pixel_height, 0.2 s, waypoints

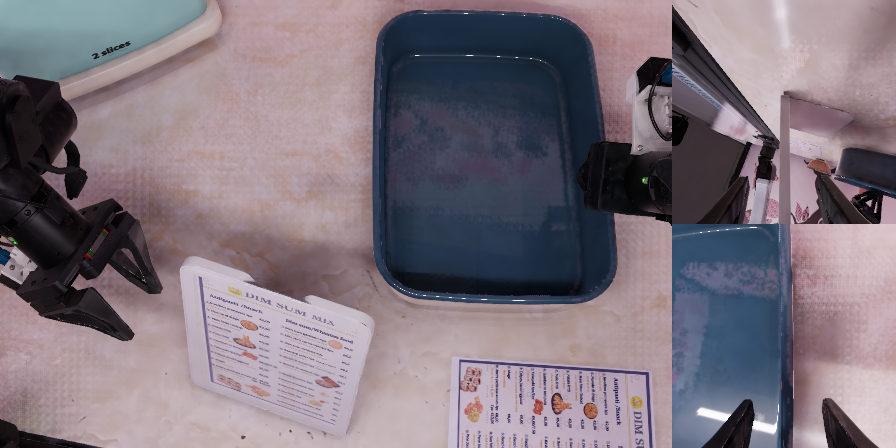R 290 729 351, -10 88 47, 99 13 -3, 46. L -188 698 202, 56 71 -43, 32 29 90, 48. Camera 808, 0 93 38, 100 0 0

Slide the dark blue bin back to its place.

R633162126502500501502 L134306110500500500501
